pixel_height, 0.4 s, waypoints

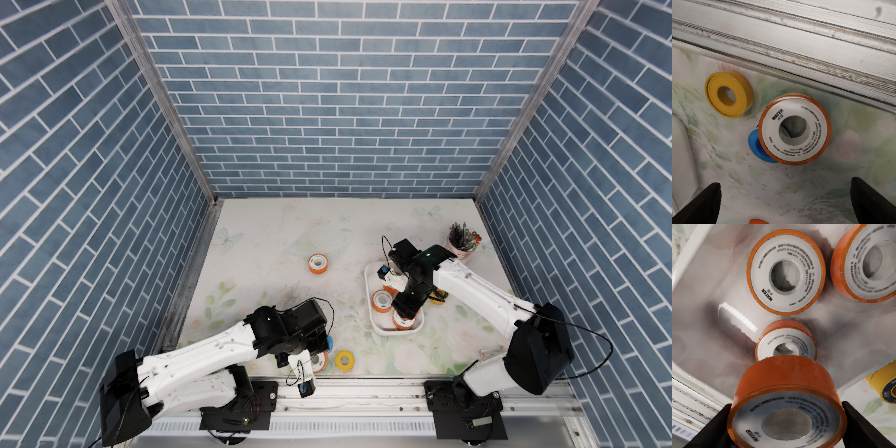R 220 789 332, 1 100 0, 65 0 76, 70. L -67 804 212, 27 96 8, -93 29 -25, 92. Camera 901, 1 78 63, 100 -1 0

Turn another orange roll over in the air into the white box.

R409305112500500500459 L309353096495504499501
